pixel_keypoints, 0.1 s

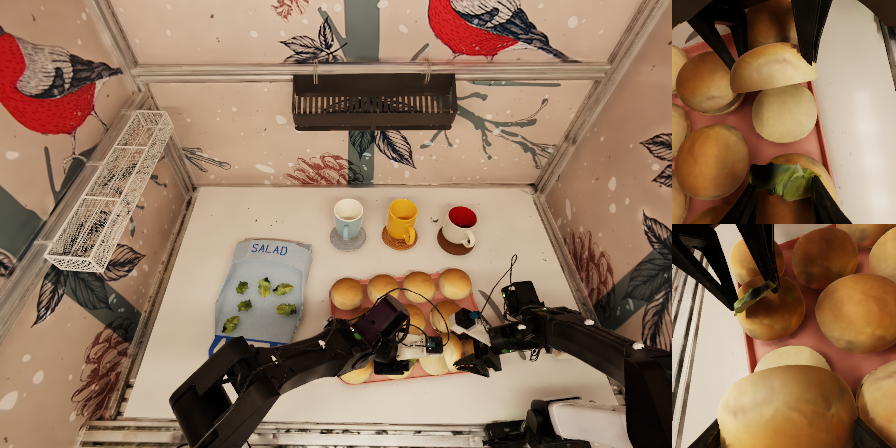R 266 287 830, -77 39 51, 17 -64 75, 70. L 158 287 811, 61 38 70, -5 89 -45, 38. Camera 897, -1 -61 -79

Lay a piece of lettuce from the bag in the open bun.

R669670500618715503615665497 L547676498578706496579670489
